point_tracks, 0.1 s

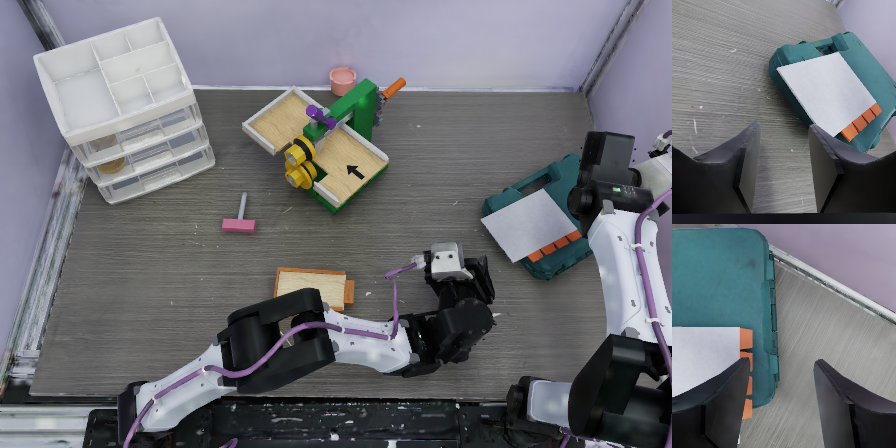R 451 -1 910, 68 3 73, 47 75 -47, 47. L 234 62 968, 24 -80 55, 85 -10 -52, 36. Camera 980, 0 -49 -87
0: (586.5, 220.9, 0.822)
1: (598.1, 208.3, 0.925)
2: (627.1, 239.1, 0.894)
10: (462.8, 321.7, 0.902)
11: (486.9, 258.7, 0.953)
12: (455.4, 260.7, 0.982)

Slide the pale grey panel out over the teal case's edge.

0: (586.4, 221.1, 0.822)
1: (598.0, 208.2, 0.925)
2: (627.1, 239.2, 0.894)
10: (458.8, 332.9, 0.926)
11: (486.0, 270.9, 0.971)
12: (458.3, 274.7, 1.009)
